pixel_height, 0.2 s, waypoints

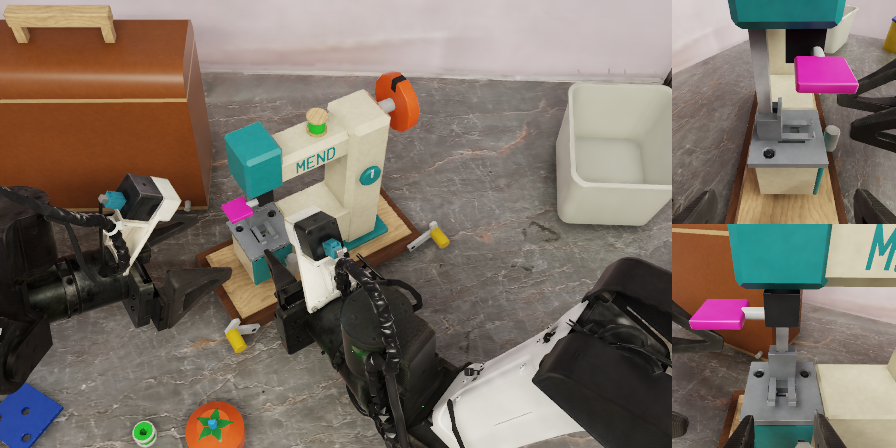R -28 560 370, -53 13 84, 85 -1 53, 33. L -120 568 381, 81 26 52, 54 0 -84, 75. Camera 681, 3 81 59, 100 -4 0

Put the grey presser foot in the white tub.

R281242126502500503501 L200248113500500500501
